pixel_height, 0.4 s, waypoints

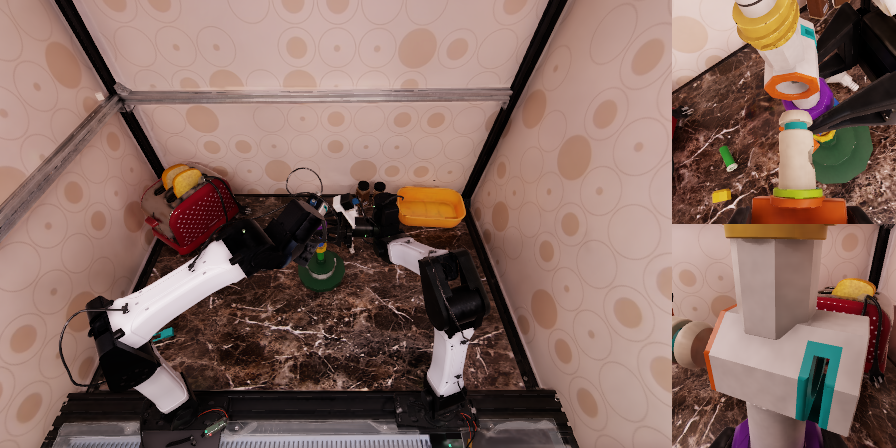R -39 644 532, -100 3 6, 6 0 100, 40. L -78 586 449, 13 68 72, 87 28 -42, 45. Camera 878, 1 77 64, 100 -1 0

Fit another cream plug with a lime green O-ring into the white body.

R320226233500501500490 L303234295501500500489
